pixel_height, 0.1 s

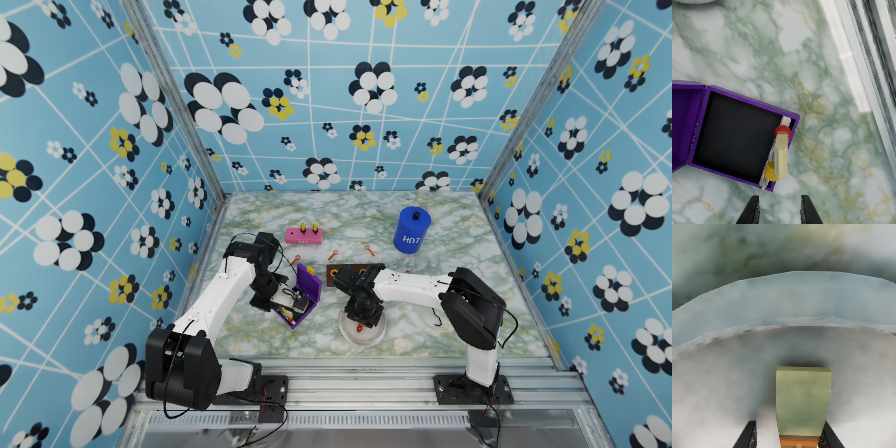R 72 866 302, -6 100 -6, 91 3 -42, 35. L -161 754 308, 23 97 -8, -40 2 -92, 24. Camera 884, 0 78 62, 100 1 0

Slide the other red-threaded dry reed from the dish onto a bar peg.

R362323015498500498465 L281305130500500500501
